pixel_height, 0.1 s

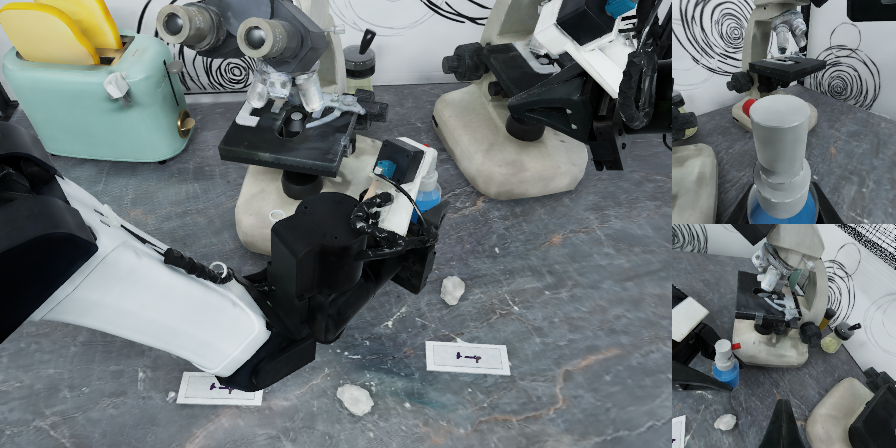R 170 296 405, -77 42 48, 37 -31 88, 0. L 89 406 387, 62 10 78, 78 -1 -62, 34. Camera 553, -1 75 66, 100 2 0

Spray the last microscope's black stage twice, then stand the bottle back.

R498146239488497499501 L387218140497482504466
